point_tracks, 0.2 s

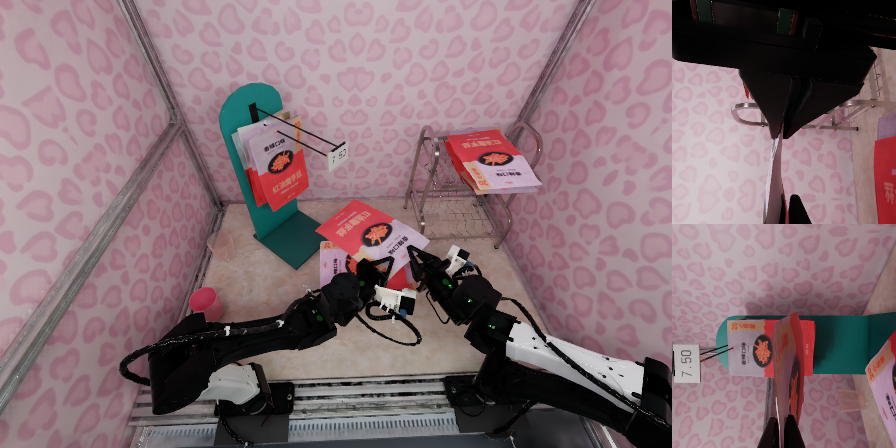R 192 68 707, -47 -70 54, -2 62 78, 3. L 132 92 690, 68 -54 50, 6 72 69, 5. Camera 870, 0 -66 -75
0: (444.0, 289.7, 0.642)
1: (412.8, 248.1, 0.698)
2: (410.7, 253.2, 0.716)
10: (358.3, 293.5, 0.630)
11: (389.0, 264.6, 0.699)
12: (389.8, 258.2, 0.682)

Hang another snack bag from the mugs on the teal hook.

0: (444.0, 289.7, 0.642)
1: (414.7, 243.6, 0.683)
2: (409.0, 257.3, 0.732)
10: (358.3, 293.5, 0.630)
11: (389.1, 264.1, 0.698)
12: (389.8, 258.7, 0.683)
